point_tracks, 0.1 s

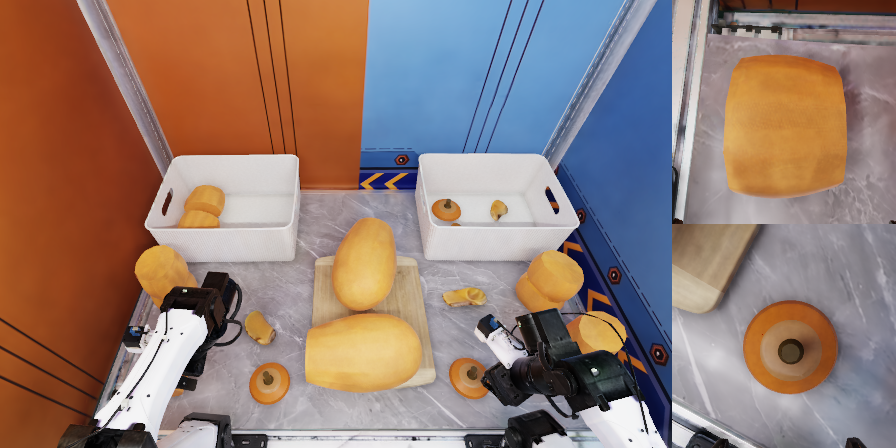R 323 303 736, -16 38 91, 87 -38 32, 56. L -324 278 751, -56 56 61, -3 -75 66, 93. Camera 873, -1 -65 -76
0: (536.8, 374.9, 0.627)
1: (483.0, 385.2, 0.724)
2: (511.0, 365.7, 0.748)
10: (196.9, 338.9, 0.678)
11: (184.0, 334.1, 0.788)
12: (170.0, 389.5, 0.714)

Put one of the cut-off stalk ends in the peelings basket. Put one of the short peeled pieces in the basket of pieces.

0: (531.1, 371.5, 0.641)
1: (478.7, 381.3, 0.739)
2: (505.3, 361.8, 0.763)
10: (196.2, 340.8, 0.687)
11: (184.6, 334.0, 0.799)
12: (169.4, 388.9, 0.726)
